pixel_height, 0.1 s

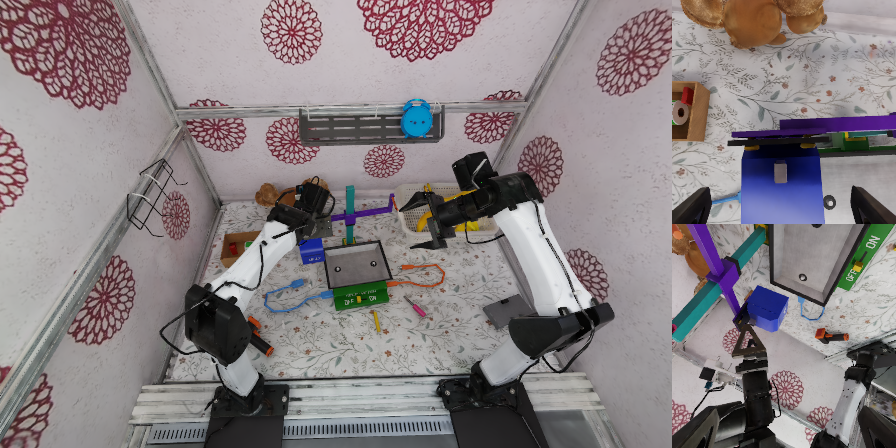R 175 532 432, -70 69 18, 22 44 -87, 90. L -95 643 526, -6 79 61, 99 -2 13, 92. Camera 881, -1 77 64, 100 2 0

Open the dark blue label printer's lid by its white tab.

R411228349500500500501 L308228237500499501499
